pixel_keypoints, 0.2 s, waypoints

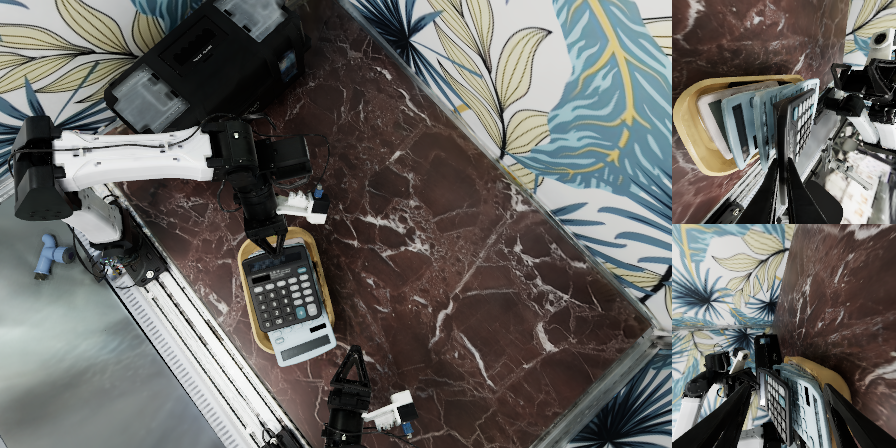R 33 238 745, 16 -84 51, 3 52 85, 74. L -109 49 763, 17 81 57, 21 53 -82, 9. Camera 923, 0 -22 -97

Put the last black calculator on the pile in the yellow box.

R508811500519689497518710503 L423459520442547521441538511
